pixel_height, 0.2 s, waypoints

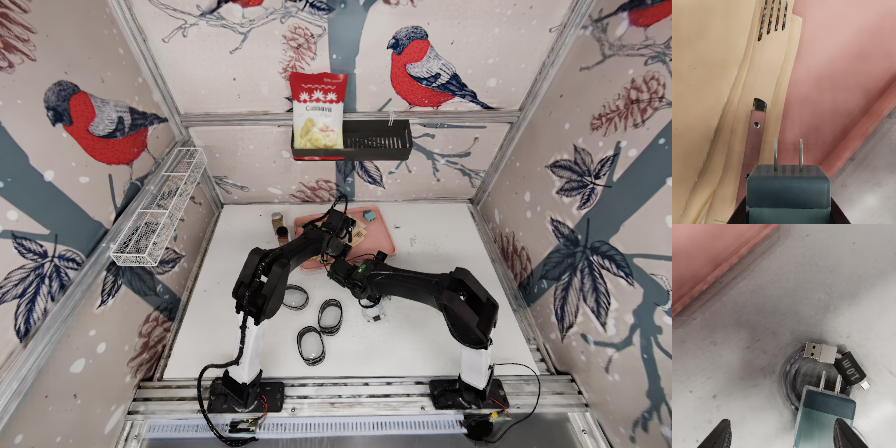R 107 816 424, 25 84 48, 86 4 -51, 56. L 16 824 563, 28 88 38, 81 0 -59, 39. Camera 887, 0 76 65, 100 1 0

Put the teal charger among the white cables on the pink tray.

R376293073498520492501 L360243063502535496494
